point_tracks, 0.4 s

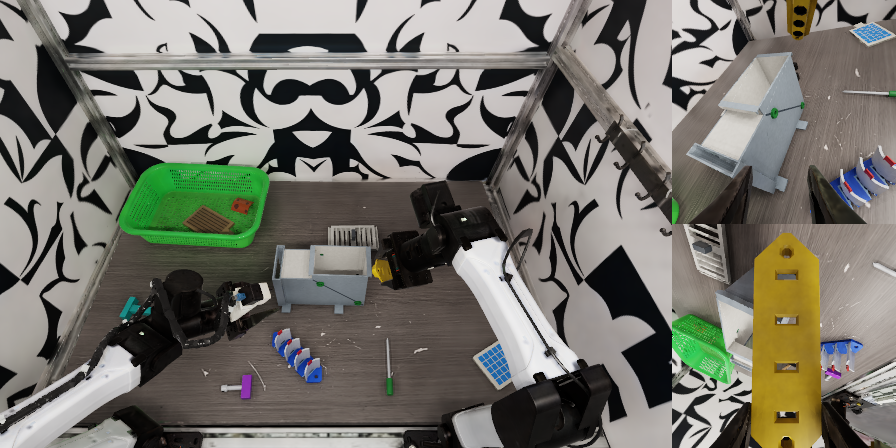R 95 91 749, -47 36 81, 23 93 -28, 46. L -136 156 767, 79 -12 60, 35 89 -29, 39. Camera 884, 1 -62 -79
0: (424.0, 251.9, 0.653)
1: (379.7, 254.1, 0.758)
2: (388.5, 286.1, 0.740)
10: (210.1, 316.6, 0.694)
11: (273.1, 314.9, 0.758)
12: (264.4, 287.5, 0.775)

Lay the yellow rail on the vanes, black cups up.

0: (425.4, 257.3, 0.614)
1: (367.5, 265.8, 0.694)
2: (369.9, 276.6, 0.690)
10: (231.7, 327.4, 0.687)
11: (297.3, 326.2, 0.732)
12: (290.7, 296.7, 0.743)
